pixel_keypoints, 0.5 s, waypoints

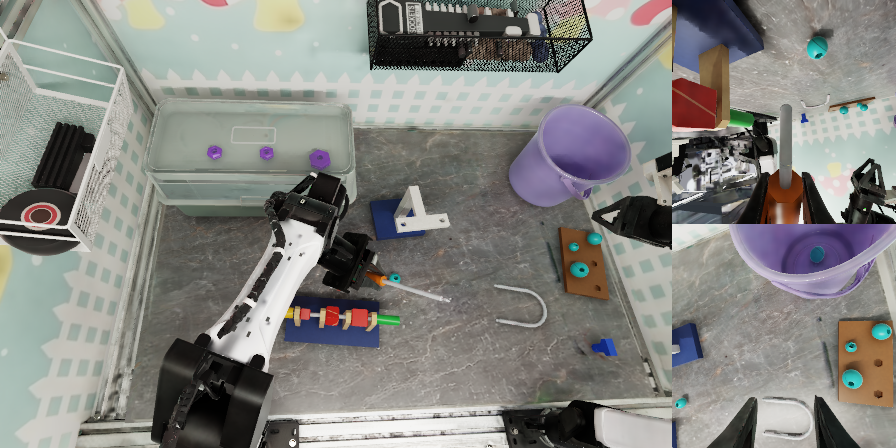R 506 -9 610, -16 -9 98, 95 26 17, 40. L 75 103 613, 70 47 54, 41 -88 24, 18. Camera 750, 7 -40 -91

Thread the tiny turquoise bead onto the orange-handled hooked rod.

R840500596759498586789515574 L497546520545583502541597507
